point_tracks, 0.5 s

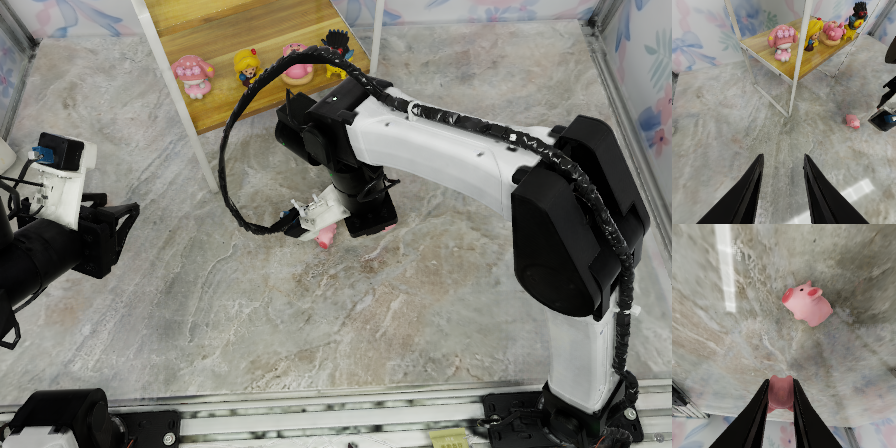R 52 -5 707, 21 40 89, -27 -85 45, 22. L -267 -20 580, 27 -44 86, 94 29 -14, 45. Camera 701, 0 -45 -89
0: (357.8, 181.5, 0.599)
1: (375.9, 232.8, 0.697)
2: (367.2, 208.6, 0.716)
10: (34.8, 256.6, 0.477)
11: (138.4, 215.0, 0.576)
12: (91.3, 199.5, 0.585)

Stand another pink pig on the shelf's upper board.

0: (360.5, 174.2, 0.611)
1: (369.1, 237.9, 0.698)
2: (371.1, 216.4, 0.719)
10: (98.1, 244.9, 0.495)
11: (198.1, 213.6, 0.586)
12: (156.7, 184.3, 0.594)
